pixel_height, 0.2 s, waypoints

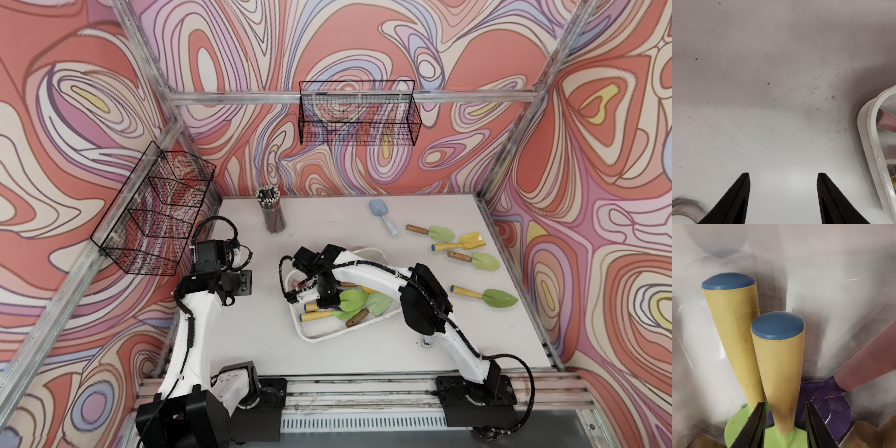R -41 845 364, -7 100 -3, -22 2 98, 30. L -281 729 376, -2 88 48, 100 0 5, 50. Camera 892, -1 78 63, 100 1 0

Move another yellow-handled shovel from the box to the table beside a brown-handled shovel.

R325304037500498501501 L241282163500500500499
